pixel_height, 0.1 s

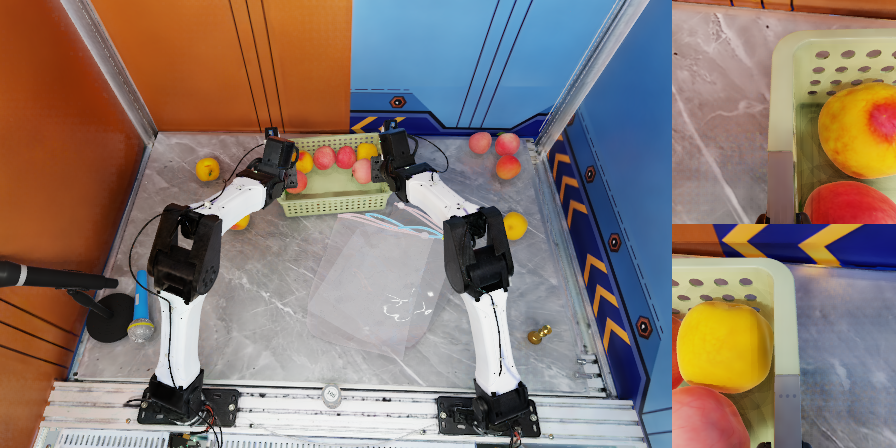R 123 853 692, -7 68 73, 100 1 9, 11. L -159 853 670, -7 68 73, 100 1 9, 11. Camera 933, -1 86 51, 100 1 0

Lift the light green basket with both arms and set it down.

R387163079501501498489 L279170079501500500489
